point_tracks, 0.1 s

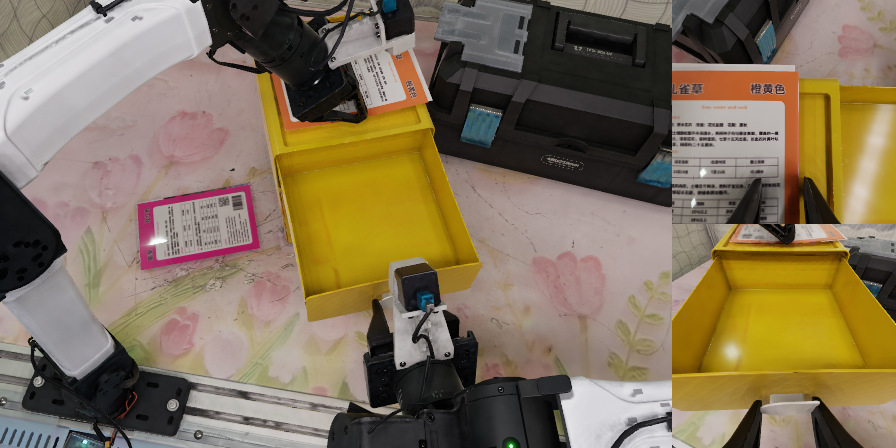R 63 86 582, -18 -58 80, 98 -18 9, 38. L 19 -138 648, 55 27 79, 23 86 -46, 31. Camera 744, 1 -48 -88
0: (434.9, 404.9, 0.486)
1: (369.7, 313.6, 0.579)
2: (424.3, 302.4, 0.584)
10: (288.3, 48.9, 0.553)
11: (358.0, 120.4, 0.636)
12: (347.1, 86.8, 0.659)

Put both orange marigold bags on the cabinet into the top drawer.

0: (434.9, 404.9, 0.486)
1: (374.7, 312.7, 0.580)
2: (419.4, 303.5, 0.584)
10: (288.2, 49.1, 0.553)
11: (358.0, 120.9, 0.636)
12: (346.9, 86.6, 0.660)
